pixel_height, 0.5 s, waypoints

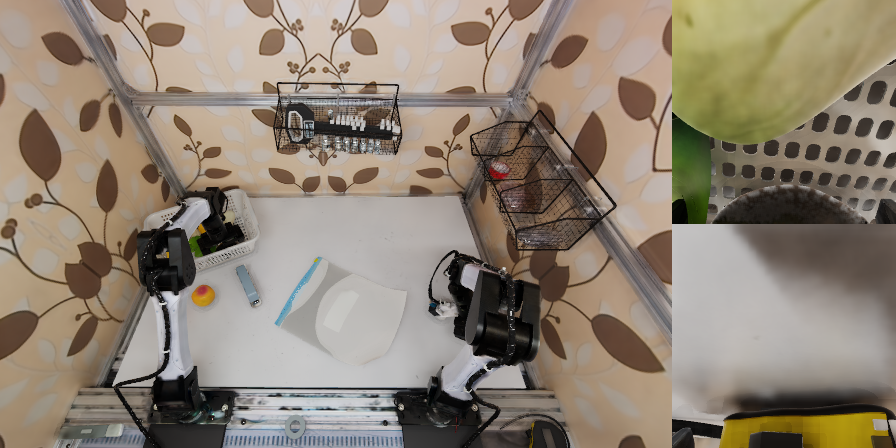R 400 861 311, 46 85 -25, 43 3 90, 93. L -380 855 580, 1 100 0, 84 -1 54, 92. Camera 882, 0 78 63, 100 1 0

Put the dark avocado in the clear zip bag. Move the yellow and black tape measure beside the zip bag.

R477326022503500499487 L226250031500501500488
